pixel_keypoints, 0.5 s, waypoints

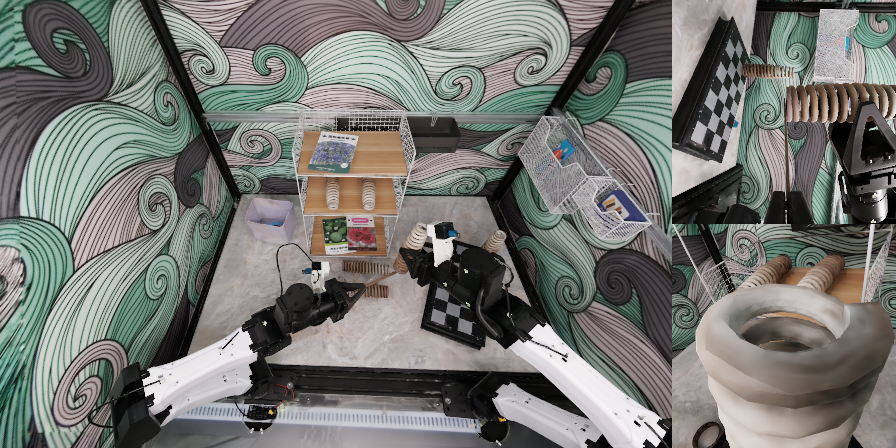R 187 61 678, -51 -46 72, 86 -26 44, 47. L 61 161 680, 87 -28 41, 12 -69 -71, 3. Camera 897, -2 -62 -79

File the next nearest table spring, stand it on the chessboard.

R614563550578522570592519544 L463624495503587521503593511
